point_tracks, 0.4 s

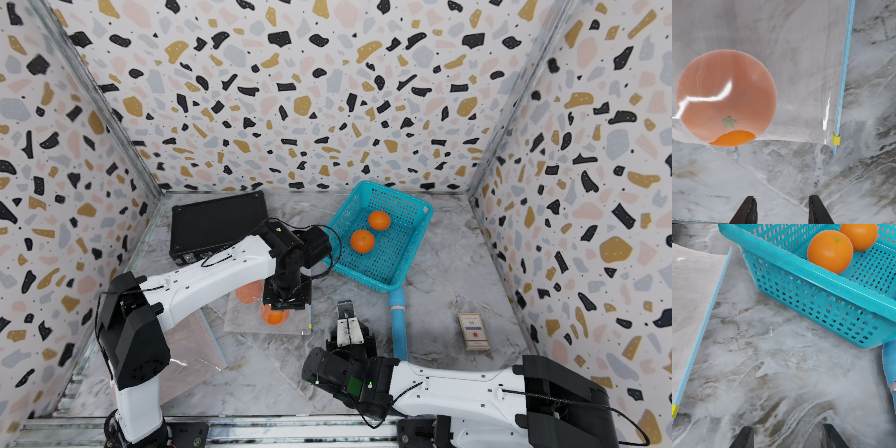R 29 234 698, -4 -34 94, 99 -14 0, 35. L -108 195 710, -6 65 76, 100 0 7, 25. Camera 792, 2 -64 -77
0: (353.6, 365.3, 0.585)
1: (336.8, 326.6, 0.698)
2: (360.4, 323.4, 0.698)
10: (286.8, 281.3, 0.619)
11: (299.8, 306.7, 0.712)
12: (280.4, 307.0, 0.708)

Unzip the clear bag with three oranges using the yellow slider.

0: (344.8, 390.4, 0.572)
1: (332.1, 341.7, 0.680)
2: (350.3, 341.0, 0.682)
10: (287.5, 280.2, 0.614)
11: (302.3, 305.8, 0.707)
12: (282.7, 306.4, 0.705)
